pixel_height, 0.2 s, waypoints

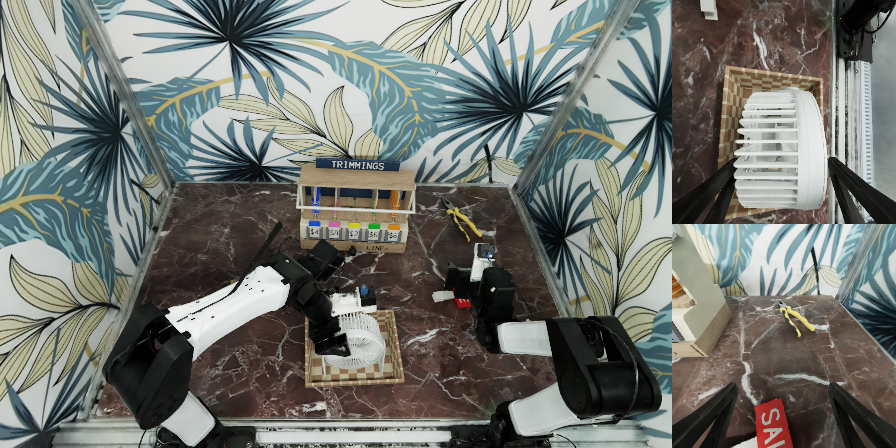R 359 801 499, 8 40 91, 100 -2 -7, 89. L 32 761 308, 52 84 -16, 7 -23 -97, 89. Camera 879, 2 78 62, 100 -2 0

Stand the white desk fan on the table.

R469268078 L343333118500500500461
